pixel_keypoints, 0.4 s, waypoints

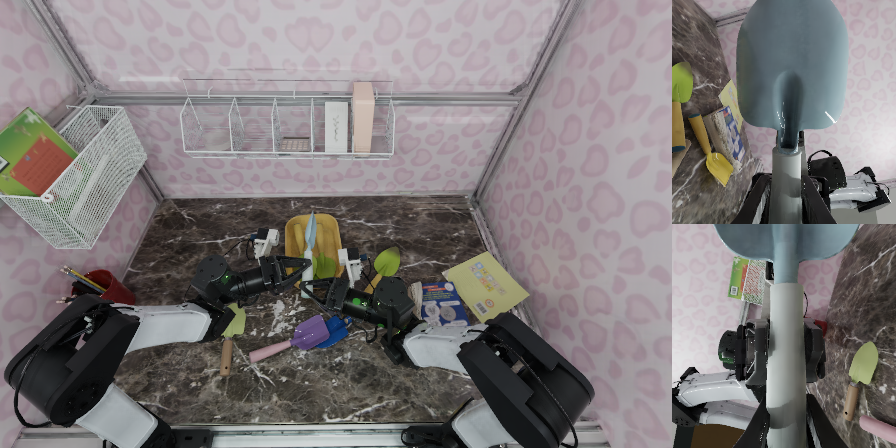R -63 136 654, -94 -26 20, 7 43 90, 24. L -66 92 675, 95 -27 14, 1 -43 -90, 21. Camera 803, 0 -64 -77

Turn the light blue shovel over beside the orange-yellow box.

R524620499467587472473600524 L416586498469560512470564484
